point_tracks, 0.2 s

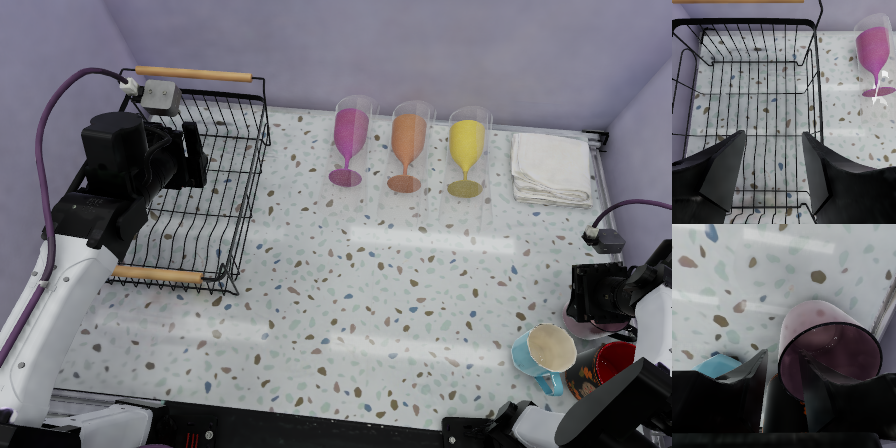R 458 158 807, -1 6 100, 100 -5 1, 34. L -253 -114 718, 8 -57 82, 100 9 -4, 57. Camera 867, 0 -44 -90
0: (622.7, 317.8, 0.687)
1: (565.5, 308.8, 0.807)
2: (594.0, 307.3, 0.808)
10: (154.0, 192.3, 0.619)
11: (207.4, 157.9, 0.716)
12: (162.1, 154.1, 0.719)

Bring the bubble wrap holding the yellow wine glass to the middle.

0: (621.3, 319.1, 0.687)
1: (563.0, 311.2, 0.806)
2: (592.3, 310.0, 0.808)
10: (153.9, 192.4, 0.619)
11: (207.1, 157.8, 0.716)
12: (162.3, 154.0, 0.719)
